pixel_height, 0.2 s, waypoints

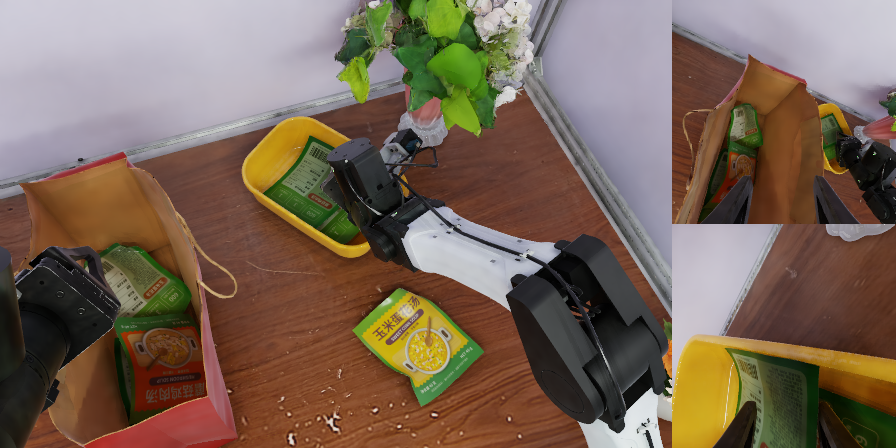R 15 730 454, -20 65 73, 69 62 -36, 45. L -229 424 168, -16 63 76, 78 -39 48, 46. Camera 774, -1 89 46, 100 1 0

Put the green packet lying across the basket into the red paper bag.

R349180044500500500501 L065278350500500500501
